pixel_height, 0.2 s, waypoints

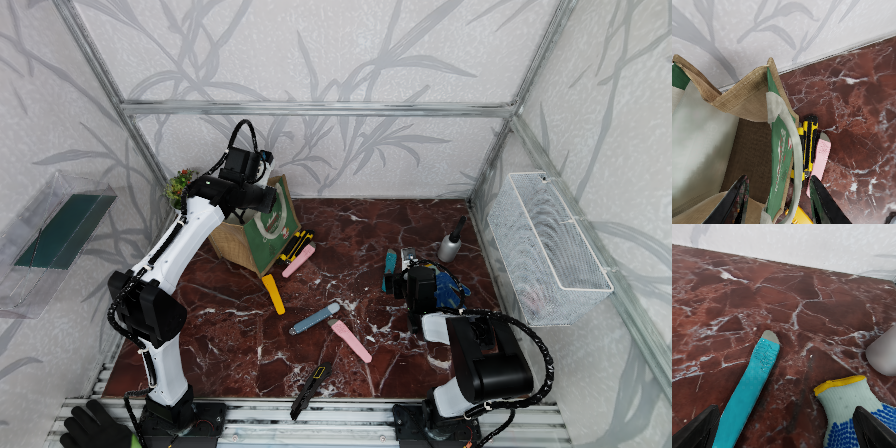R 214 848 501, 1 48 87, 99 -13 6, 95. L -188 648 615, 17 74 65, 95 5 -31, 43. Camera 929, 0 78 63, 100 0 0

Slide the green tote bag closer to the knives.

L267191279495503497499
